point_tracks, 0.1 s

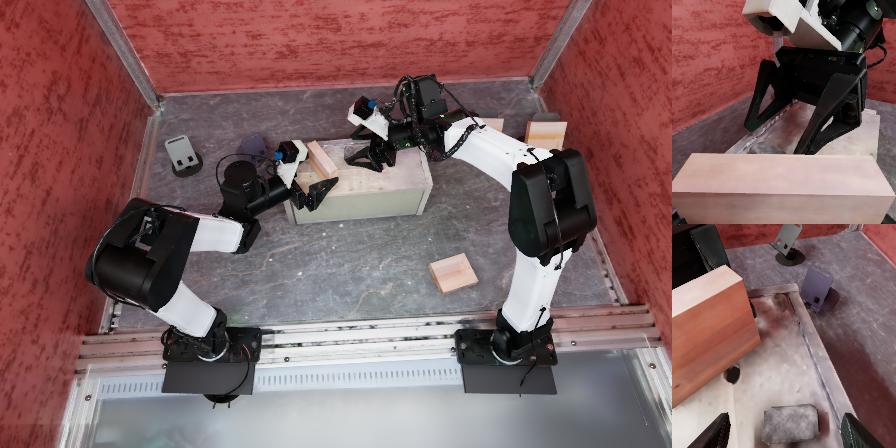R 41 -167 841, -85 12 52, 16 -87 47, 64. L -32 -121 810, 83 -48 30, 56 74 -38, 86. Camera 845, -1 -46 -89
0: (405.6, 135.1, 0.779)
1: (351.8, 163.5, 0.822)
2: (357.1, 133.8, 0.861)
10: (271.6, 192.5, 0.774)
11: (335.1, 184.3, 0.790)
12: (307.7, 150.3, 0.830)

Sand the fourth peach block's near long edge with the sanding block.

0: (401.8, 137.2, 0.789)
1: (348.7, 164.6, 0.833)
2: (354.2, 134.9, 0.870)
10: (271.7, 193.2, 0.775)
11: (329.6, 178.7, 0.800)
12: (313.1, 158.1, 0.825)
